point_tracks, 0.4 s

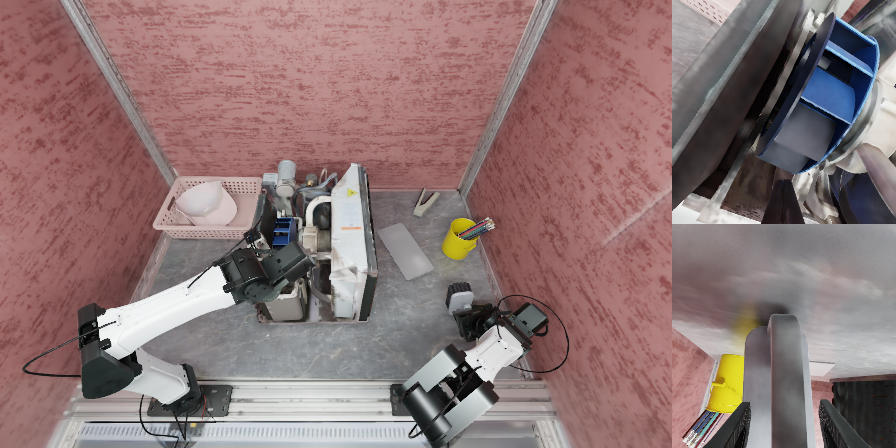R 358 244 832, -8 -9 99, -96 28 -5, 52. L -144 112 755, -6 -4 100, 87 -49 4, 0. Camera 885, 0 -62 -79
0: (490.4, 331.0, 0.713)
1: (477.1, 308.1, 0.834)
2: (452.8, 315.6, 0.830)
10: (271.7, 279.2, 0.635)
11: (282.4, 266.5, 0.755)
12: (275.4, 270.4, 0.754)

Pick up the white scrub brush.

0: (490.4, 330.9, 0.712)
1: (470.3, 309.9, 0.832)
2: (459.6, 313.3, 0.831)
10: (271.7, 279.2, 0.635)
11: (282.3, 266.5, 0.755)
12: (275.3, 270.4, 0.754)
